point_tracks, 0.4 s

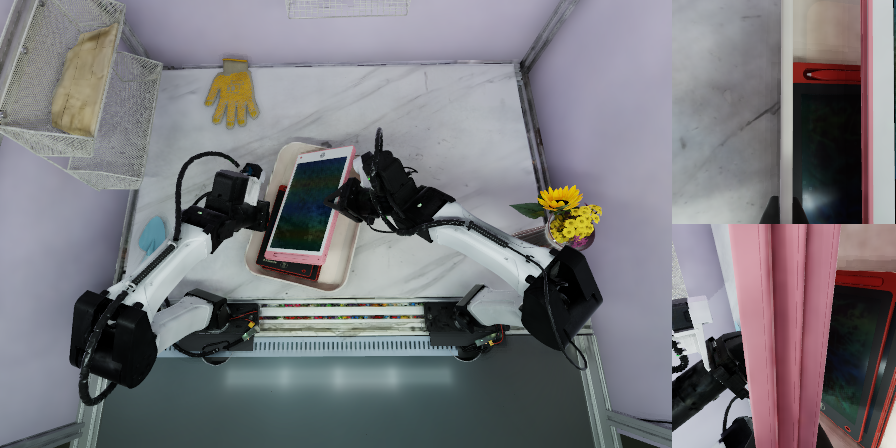R -8 -47 798, -76 -1 65, 60 39 70, 16. L -184 -34 897, 27 -13 95, 95 18 -24, 4. Camera 911, -1 -30 -95
0: (376.8, 201.5, 0.720)
1: (327.2, 199.5, 0.785)
2: (337.1, 206.4, 0.811)
10: (237.4, 215.8, 0.782)
11: (267.1, 211.3, 0.894)
12: (258.4, 209.6, 0.900)

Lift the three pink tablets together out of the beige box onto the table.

0: (388.1, 189.8, 0.644)
1: (335.6, 192.7, 0.718)
2: (341.7, 197.0, 0.732)
10: (238.4, 218.1, 0.792)
11: (266.8, 214.5, 0.905)
12: (259.7, 213.1, 0.909)
